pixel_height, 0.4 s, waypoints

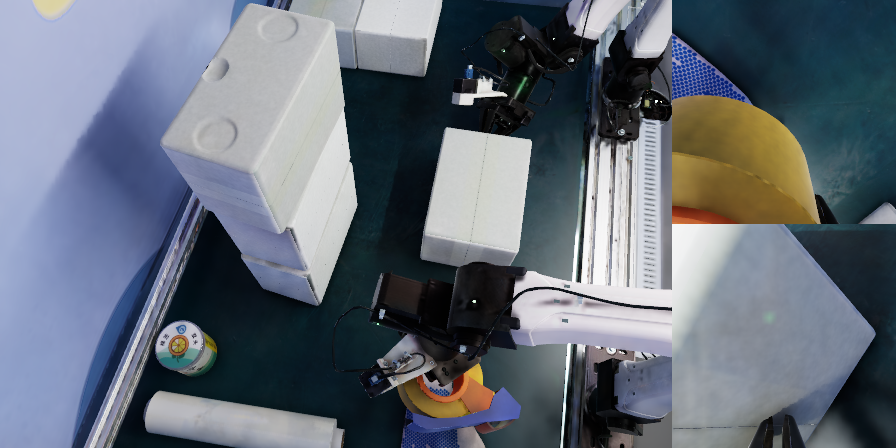R 204 839 560, -49 48 -73, -34 67 67, 4. L 53 760 153, -19 98 -2, -52 -8 85, 34. Camera 896, -9 90 43, 100 10 0

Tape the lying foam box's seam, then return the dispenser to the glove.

R485145057500500500501 L435278224516513564486
